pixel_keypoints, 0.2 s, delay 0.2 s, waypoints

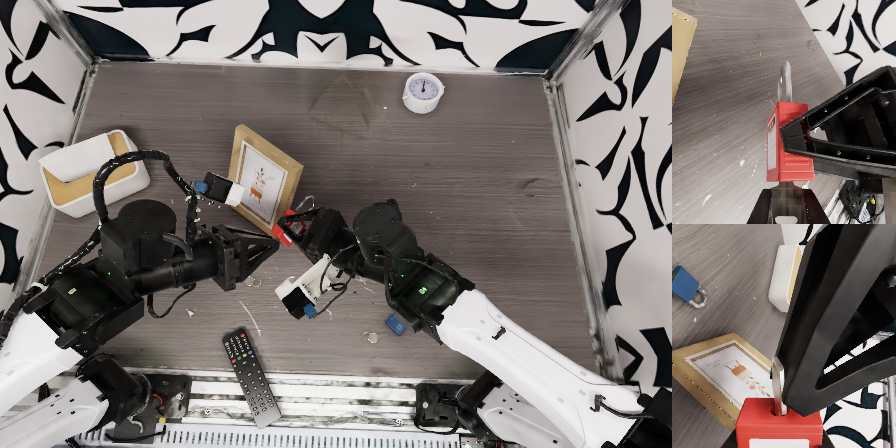R -69 9 600, -84 -26 48, -31 -51 -81, 38. L -105 31 586, 78 -17 60, 62 28 -73, 20. Camera 777, 1 -34 -94

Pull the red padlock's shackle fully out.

R522543502458513476453504527 L353556501442539485423520511
